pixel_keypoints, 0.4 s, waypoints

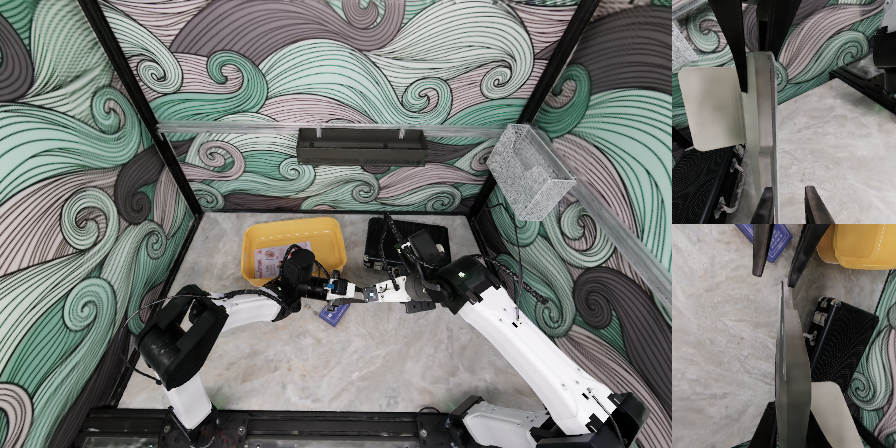R 162 157 681, -11 26 96, -15 -96 24, 14. L 70 187 725, 98 19 6, -16 93 -32, 19. Camera 852, 1 -67 -74

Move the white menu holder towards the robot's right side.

R586593500567603502565590497 L487596502532616504533598500
